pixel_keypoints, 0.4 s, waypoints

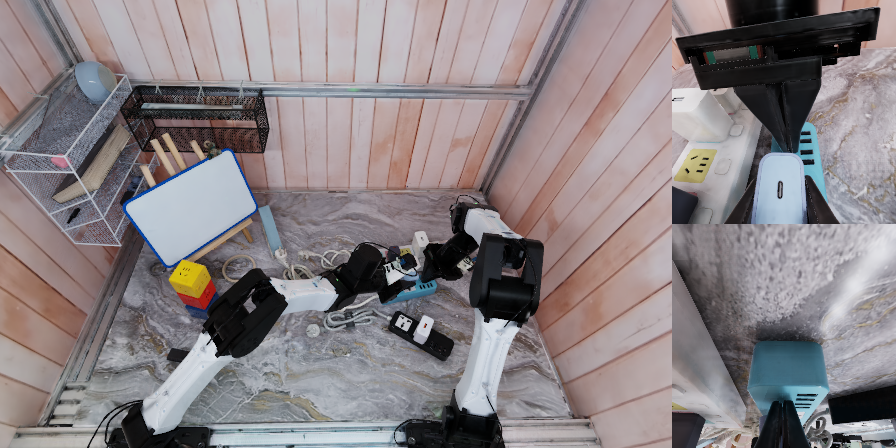R 244 148 956, -41 65 64, 25 76 -60, 0. L 191 146 939, 86 3 51, 26 83 -49, 27. Camera 872, 1 -64 -77

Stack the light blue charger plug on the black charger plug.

R614554518587589515591602509 L536575476577580477572563469
